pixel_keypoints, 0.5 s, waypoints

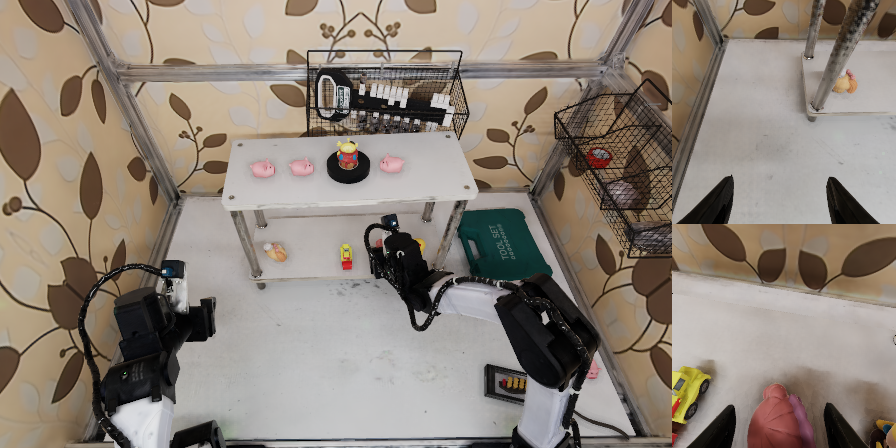R 119 59 958, -20 -34 92, 97 -20 14, 61. L -276 154 746, 0 -24 97, 100 -2 -1, 65. Camera 882, -2 -64 -77

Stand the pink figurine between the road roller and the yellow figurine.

R568558460532525457566515462 L333666500383617500337618500
